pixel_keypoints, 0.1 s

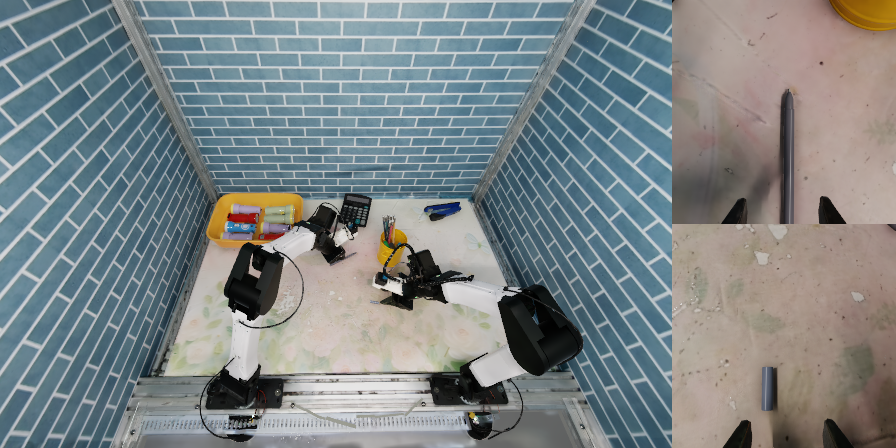R 159 234 899, -63 35 69, 19 -80 57, 40. L 11 104 989, 42 34 84, 51 68 -53, 40. Camera 883, 0 -64 -77

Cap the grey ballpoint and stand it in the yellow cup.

R575602515543627501544597510 L492537534511560527502539532
